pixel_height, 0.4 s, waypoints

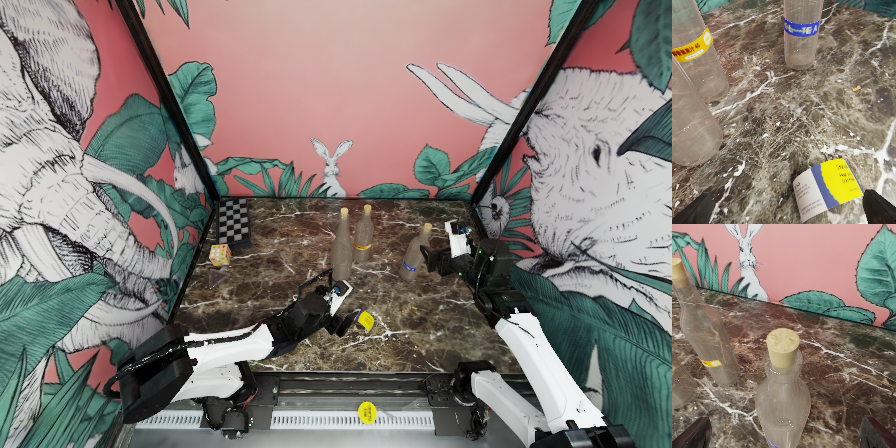R 295 626 450, -32 37 87, 94 1 34, 88. L 36 765 336, 67 46 59, 66 1 -75, 90. Camera 881, 1 77 64, 100 -2 0

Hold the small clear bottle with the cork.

R437245257503501500501 L347299138506502493499
